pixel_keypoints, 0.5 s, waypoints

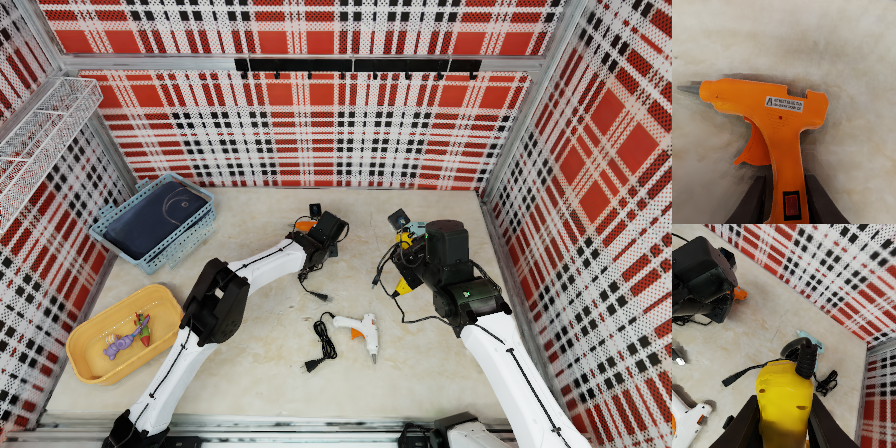R 153 50 774, -17 -26 95, 82 -57 -1, 31. L -49 54 1083, -2 -7 100, 100 -9 1, 26. Camera 894, 1 -64 -77

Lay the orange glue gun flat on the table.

R597568499569540499577531499 L484537504486527503480528502
